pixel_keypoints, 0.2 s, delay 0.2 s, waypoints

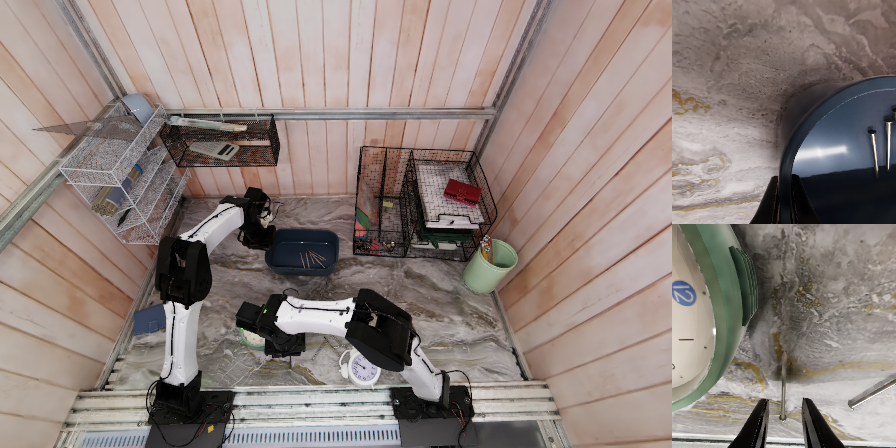R -129 350 814, 1 64 77, 100 -8 5, 24. L -230 80 1005, 19 53 83, 98 -8 -18, 5. Camera 882, -1 -63 -77

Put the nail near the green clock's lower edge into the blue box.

R447668502444691502463688502 L420509503435536503431536501
